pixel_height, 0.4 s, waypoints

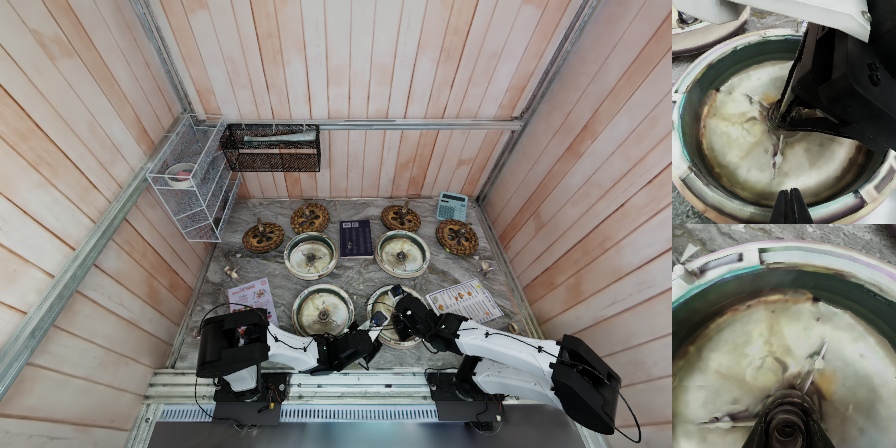R 187 869 328, -25 83 51, 90 0 44, 23. L 115 841 277, 68 50 54, 62 -1 -78, 0. Camera 907, -1 77 64, 100 2 0

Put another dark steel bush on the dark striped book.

R399316052500501499477 L378331063499500503500
